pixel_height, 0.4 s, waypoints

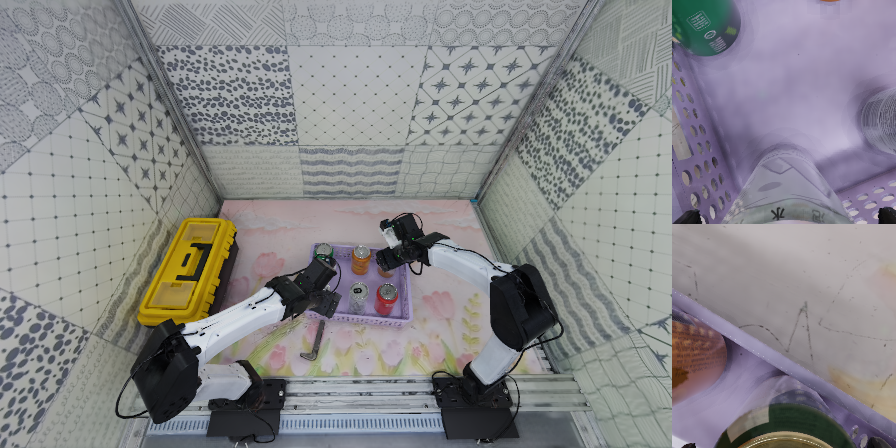R 180 790 496, -22 88 43, 89 0 45, 78. L -42 775 349, 22 88 42, 88 1 -47, 80. Camera 888, 0 78 63, 100 0 0

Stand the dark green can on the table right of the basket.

R389257099500500500447 L322296113500500500492
